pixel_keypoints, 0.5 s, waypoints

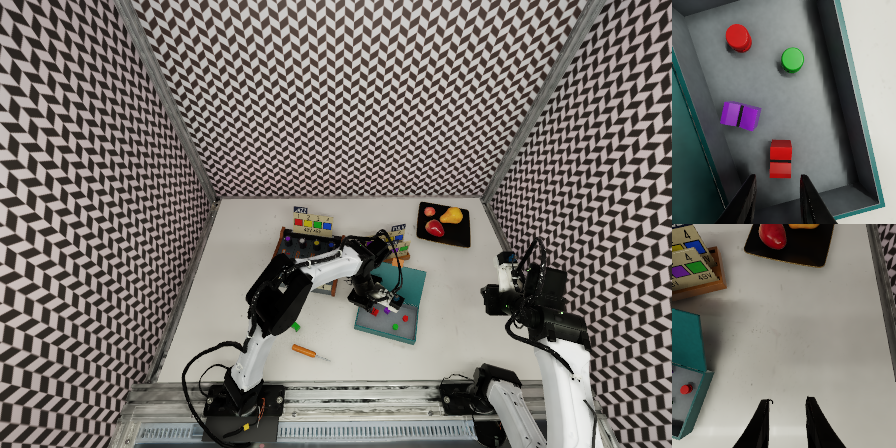R 402 178 751, 0 -2 100, 100 -1 0, 24. L 108 248 876, 29 74 61, -53 65 -54, 30. Camera 879, 0 -64 -77

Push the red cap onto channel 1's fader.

R682622500643601500663601500 L527592514531638511541615515
